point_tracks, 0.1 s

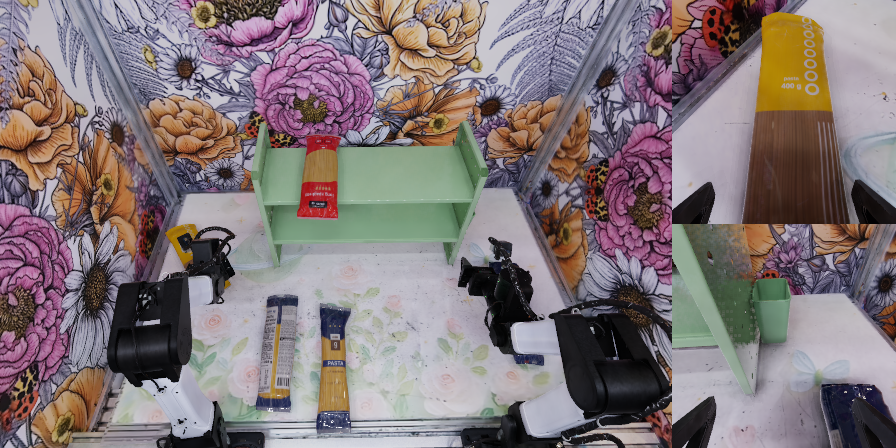R 371 98 941, 7 -53 85, 100 6 -4, 94. L -360 129 996, -45 -2 90, 81 -43 39, 94. Camera 894, 0 -64 -77
0: (498.0, 296.0, 0.839)
1: (460.6, 261.7, 0.943)
2: (506.6, 264.6, 0.938)
10: (206.9, 279.2, 0.889)
11: (220.7, 262.4, 1.018)
12: (180.0, 283.1, 0.974)

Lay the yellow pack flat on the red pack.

0: (498.0, 296.0, 0.839)
1: (460.6, 261.6, 0.943)
2: (506.6, 264.6, 0.938)
10: (207.4, 276.3, 0.902)
11: (220.6, 257.7, 1.030)
12: (180.6, 278.6, 0.987)
